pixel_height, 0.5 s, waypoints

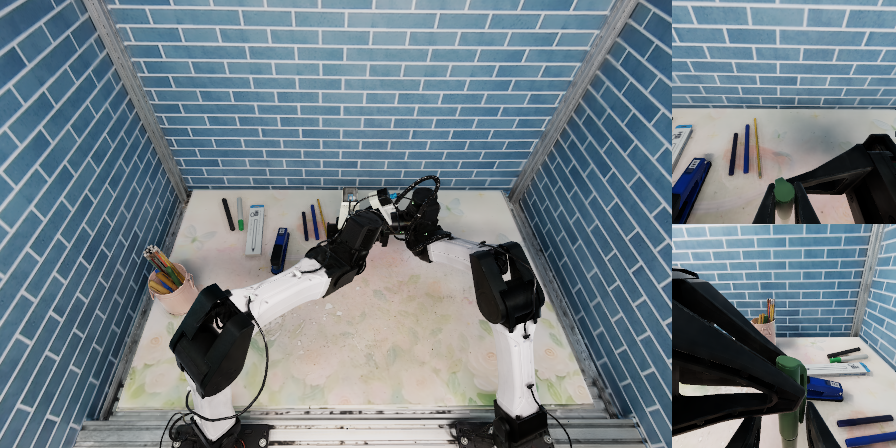R 48 681 564, -100 0 -4, -4 0 100, 29. L 41 649 560, 1 34 94, 100 -3 0, 12. Camera 888, 1 77 64, 100 -1 0

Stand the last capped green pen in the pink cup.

R374224208500500500501 L324221239499500503488
